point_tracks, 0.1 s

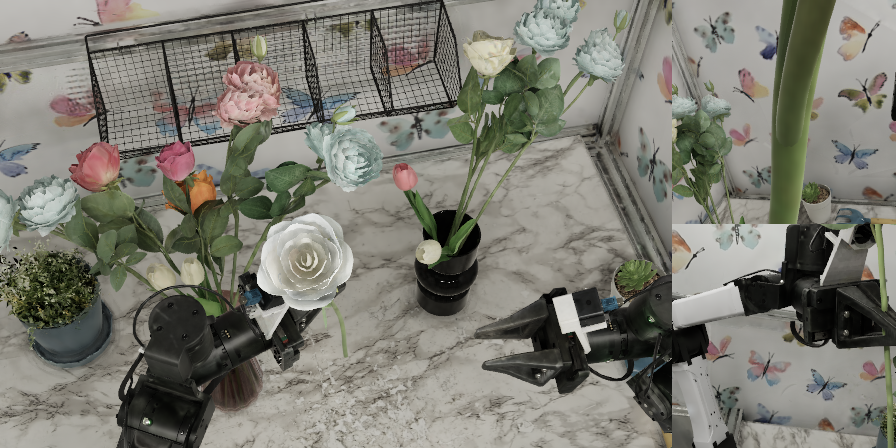R 168 133 1079, -98 8 -20, -16 -89 43, 32. L -6 71 1097, 87 -44 23, 49 81 -31, 4. Camera 1460, 0 -58 -81
0: (596.5, 336.7, 1.103)
1: (498.4, 371.7, 1.068)
2: (487.2, 325.9, 1.091)
10: (231.9, 340.8, 1.069)
11: (335.8, 298.6, 1.093)
12: (325.0, 280.3, 1.100)

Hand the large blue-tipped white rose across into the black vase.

0: (596.5, 336.7, 1.103)
1: (498.5, 371.9, 1.068)
2: (487.1, 325.7, 1.091)
10: (256.7, 357.1, 1.082)
11: (362.0, 325.4, 1.107)
12: (353.8, 308.3, 1.115)
